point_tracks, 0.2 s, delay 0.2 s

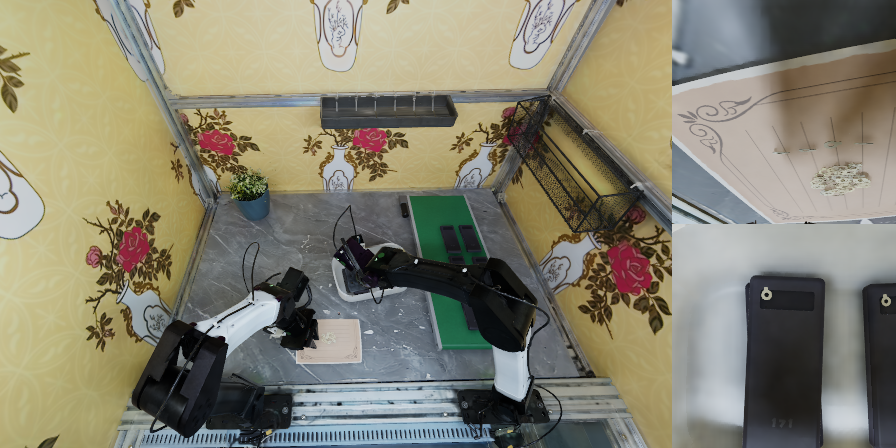R 75 159 889, -5 21 98, 98 -19 10, 69. L -61 316 808, 42 66 62, 26 -74 62, 19. Camera 871, -2 -64 -77
0: (367.9, 276.0, 0.772)
1: (346.9, 280.7, 0.885)
2: (375.8, 274.5, 0.893)
10: (290.6, 320.8, 0.734)
11: (315.5, 334.5, 0.820)
12: (311.1, 348.8, 0.796)

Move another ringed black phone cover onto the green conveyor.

0: (364.8, 274.3, 0.814)
1: (344.5, 277.9, 0.927)
2: (372.7, 273.0, 0.936)
10: (290.6, 320.8, 0.734)
11: (315.6, 334.3, 0.821)
12: (311.0, 349.0, 0.796)
